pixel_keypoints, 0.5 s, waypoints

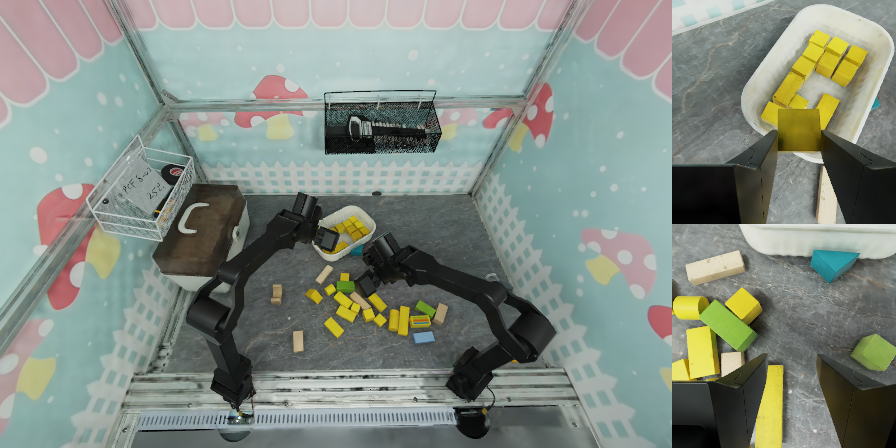R 119 162 894, -31 24 92, 79 -47 39, 36. L -67 30 913, 24 6 97, 91 33 -25, 25. Camera 887, 1 -62 -78

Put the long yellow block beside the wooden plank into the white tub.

R561600474535609477548594478 L474502557494513542486505544
